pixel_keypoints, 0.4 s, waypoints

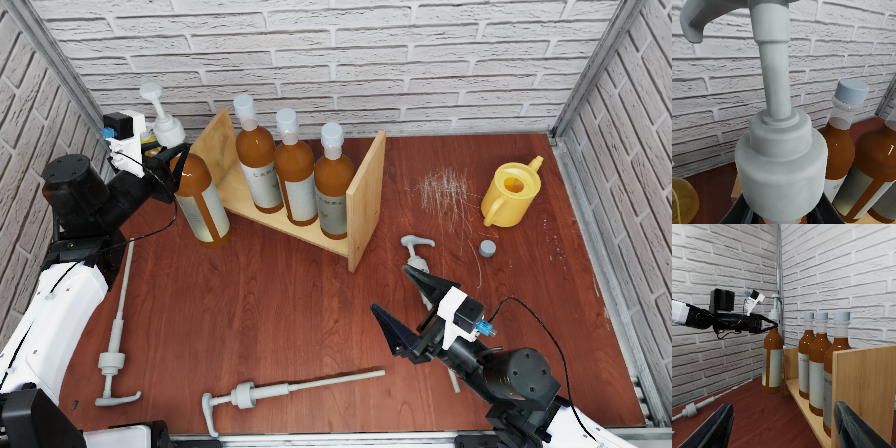R 85 96 629, -74 -67 9, 64 -65 41, 70. L -269 -127 742, 44 -70 56, 90 31 -31, 29. Camera 892, -3 -52 -86

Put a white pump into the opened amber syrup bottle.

R623687504538638504576566507 L285442477339367477330363464
